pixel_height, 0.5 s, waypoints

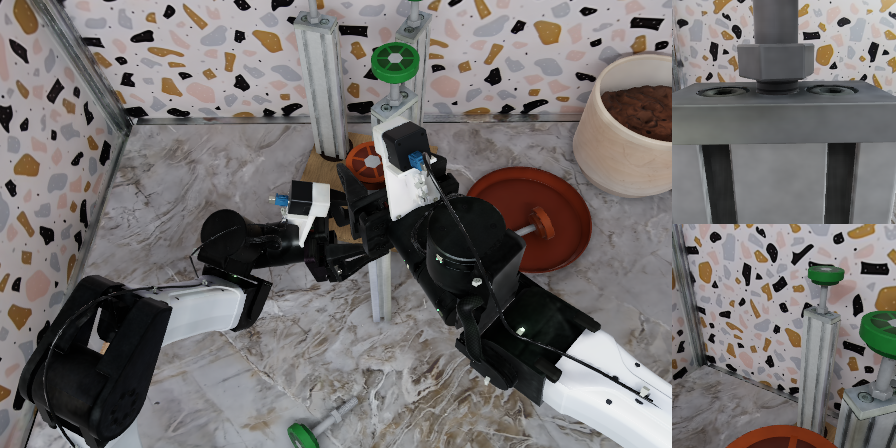R 2 470 359, -44 6 90, 90 0 44, 58. L 4 605 356, 99 -17 3, 3 -1 -100, 61. Camera 853, -7 85 52, 100 8 0

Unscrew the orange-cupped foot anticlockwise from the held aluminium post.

R367183383500402500460 L376231248501501500460
